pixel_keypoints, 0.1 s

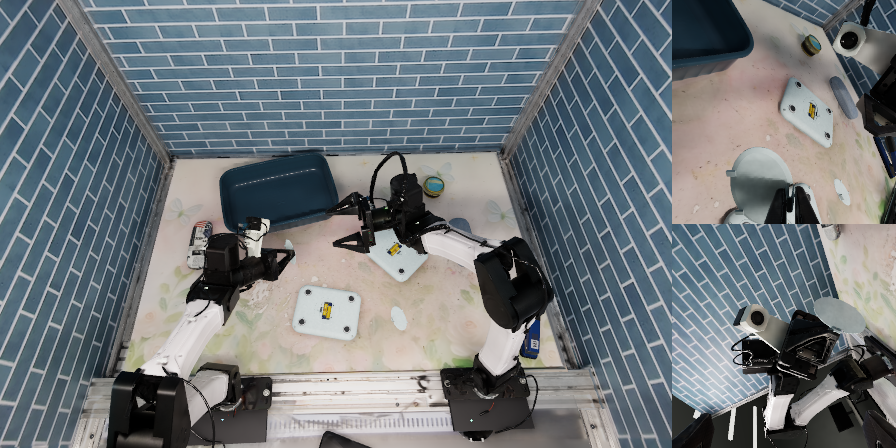R -2 11 875, -98 20 1, 18 82 54, 87. L -116 75 909, 71 -27 64, 66 -2 -75, 4. Camera 980, -1 -51 -86

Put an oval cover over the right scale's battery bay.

R548491500495477498503535502 L417559493464532466462530462
